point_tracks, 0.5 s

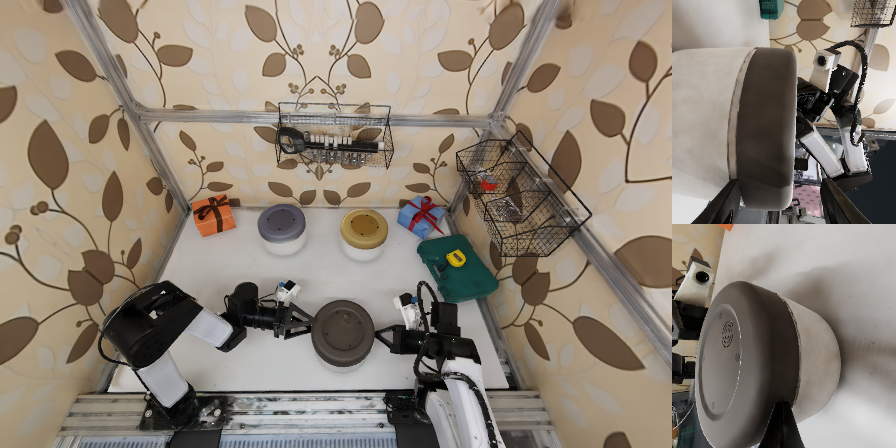R 118 299 751, -77 9 63, 62 33 71, 0. L -74 272 751, 98 18 4, 15 -64 -76, 58. Camera 863, 2 -66 -75
0: (422.5, 342.9, 0.675)
1: (377.7, 334.6, 0.744)
2: (381.4, 335.0, 0.758)
10: (264.6, 317.6, 0.746)
11: (309.9, 319.3, 0.722)
12: (307.8, 329.8, 0.780)

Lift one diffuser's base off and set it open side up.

0: (421.6, 342.4, 0.675)
1: (377.0, 334.6, 0.744)
2: (380.8, 334.7, 0.758)
10: (264.0, 316.8, 0.741)
11: (308.7, 320.0, 0.714)
12: (308.0, 328.2, 0.768)
